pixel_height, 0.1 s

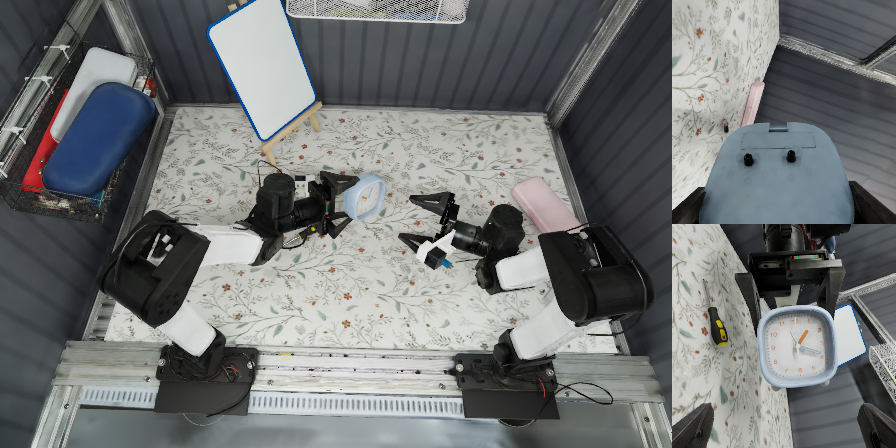R 162 731 443, -92 3 39, 12 -92 36, 93. L 40 722 487, 87 20 45, 4 -93 35, 88. Camera 885, 1 86 51, 100 -1 0

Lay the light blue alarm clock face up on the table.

R405216162509500501501 L351199163500500500459
